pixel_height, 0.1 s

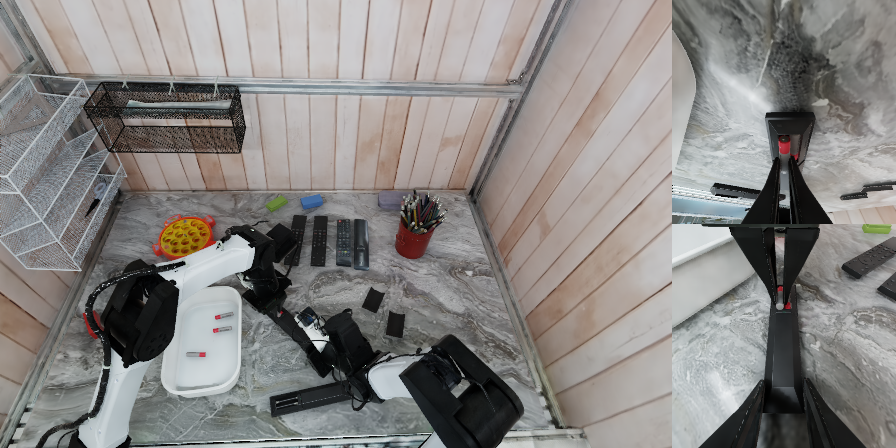R -32 858 353, -57 64 51, 67 0 75, 40. L -121 849 425, 15 98 -13, 67 0 74, 9. Camera 879, 3 77 64, 100 -3 0

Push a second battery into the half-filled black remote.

R310341021500500500488 L276310030499500501491
